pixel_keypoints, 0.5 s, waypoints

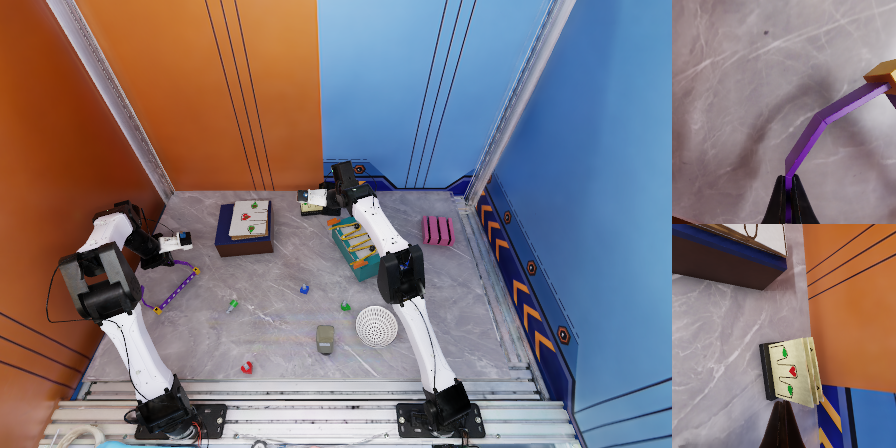R -61 -75 1044, -57 2 82, 3 -100 5, 0. L -520 121 988, 17 52 83, 35 76 -55, 4. Camera 879, 0 -65 -76

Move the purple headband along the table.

R503462500482471500482462500 L315540523342570518342565514
